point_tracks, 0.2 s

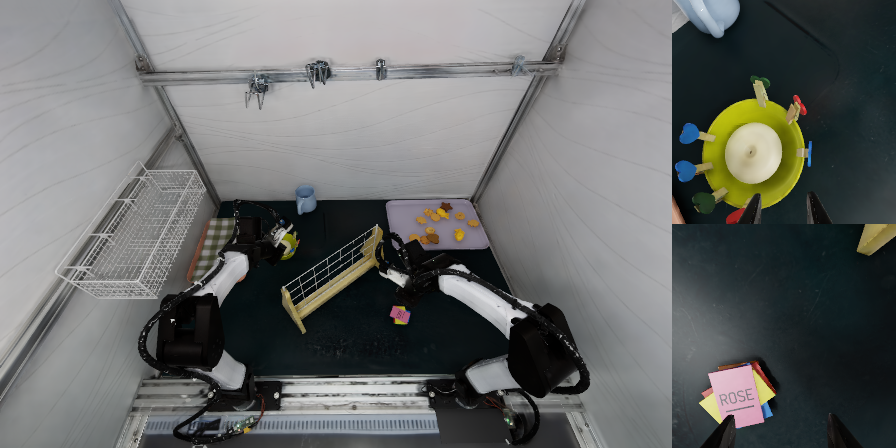R 216 221 862, -12 47 88, 61 -66 43, 50. L -189 76 934, 31 -1 95, 78 57 -25, 24. Camera 895, -2 -64 -77
0: (418.9, 283.6, 0.757)
1: (398.7, 302.8, 0.847)
2: (409.8, 285.6, 0.877)
10: (260.7, 249.8, 0.819)
11: (285.4, 250.2, 0.928)
12: (275.9, 242.5, 0.939)

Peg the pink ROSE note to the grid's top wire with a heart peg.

0: (411.0, 288.1, 0.760)
1: (399.3, 313.7, 0.837)
2: (406.6, 296.3, 0.871)
10: (263.7, 251.0, 0.833)
11: (288.5, 254.3, 0.939)
12: (280.3, 246.1, 0.952)
